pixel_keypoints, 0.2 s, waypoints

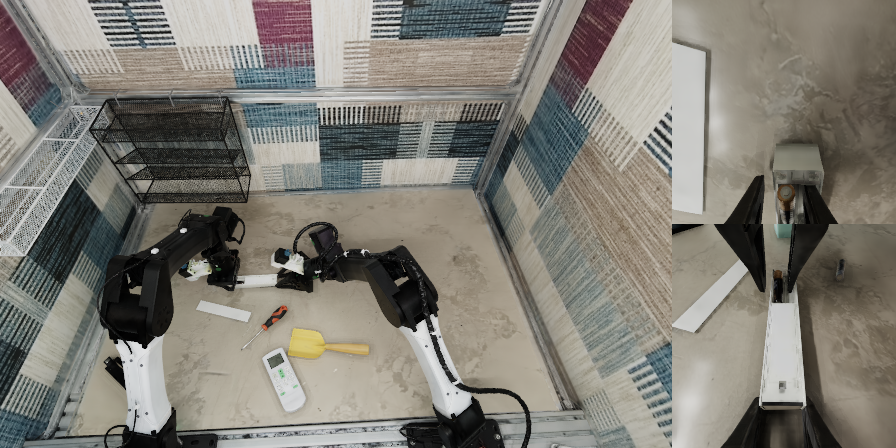R -156 158 1006, -88 33 34, -5 -78 63, 28. L -290 164 988, 2 65 76, -3 -76 65, 28. Camera 891, -1 -63 -78

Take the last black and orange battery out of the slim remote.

R482565501446588511447579494 L381547488395574489392592495
